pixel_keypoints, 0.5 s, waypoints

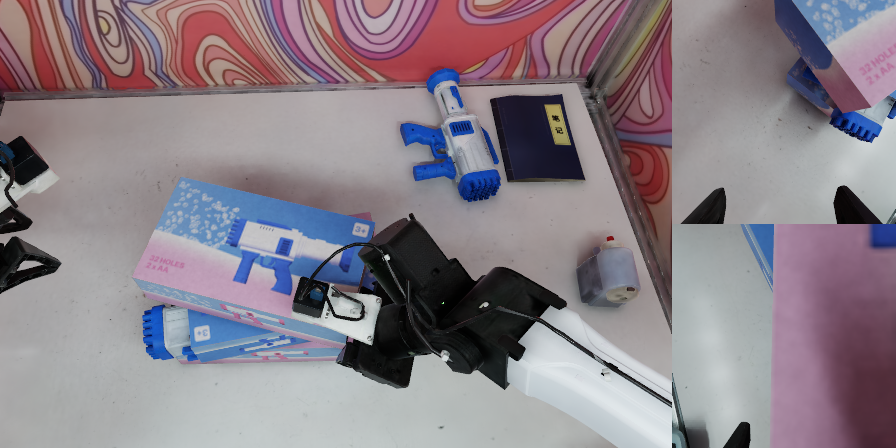R 16 141 652, -51 30 80, 25 -84 48, 41. L -334 22 604, 38 14 92, 66 65 -37, 65. Camera 795, 2 -49 -87

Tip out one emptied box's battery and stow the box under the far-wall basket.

R576655500508712502519646498 L110510500218572499181491501
